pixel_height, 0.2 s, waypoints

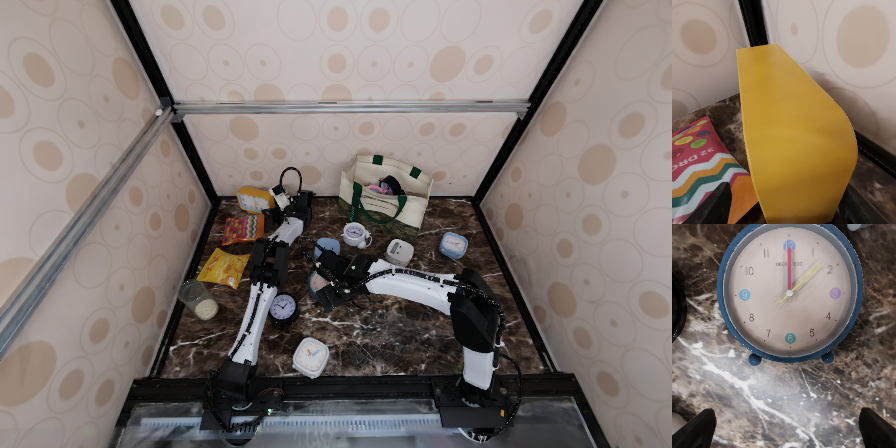R 16 789 371, -15 95 26, 86 -1 50, 93. L -260 832 772, -84 23 49, 53 14 84, 66. Camera 882, 1 77 64, 100 -1 0

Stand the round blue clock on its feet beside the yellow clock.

R339295094500500500501 L272205061505501498501
